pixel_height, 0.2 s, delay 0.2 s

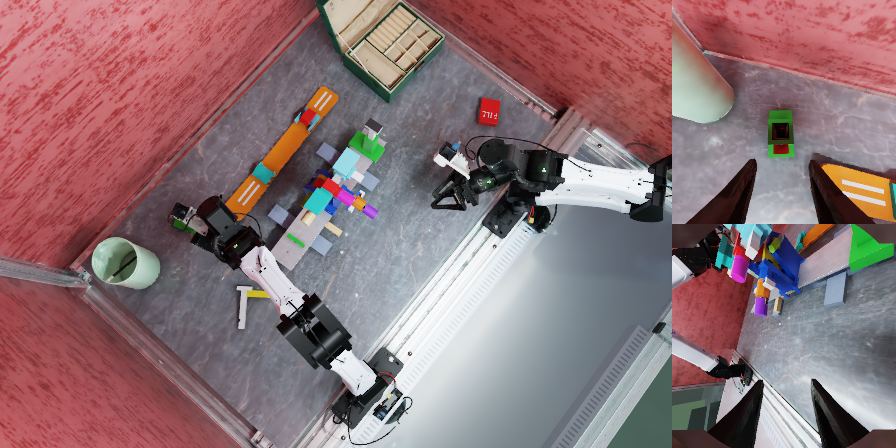R 244 1187 307, -82 51 -27, 23 72 65, 47. L -321 1226 254, -64 71 31, 41 -2 91, 51. Camera 1323, 0 98 20, 100 0 0

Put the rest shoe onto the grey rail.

R438199137500500500501 L200224096498499501501
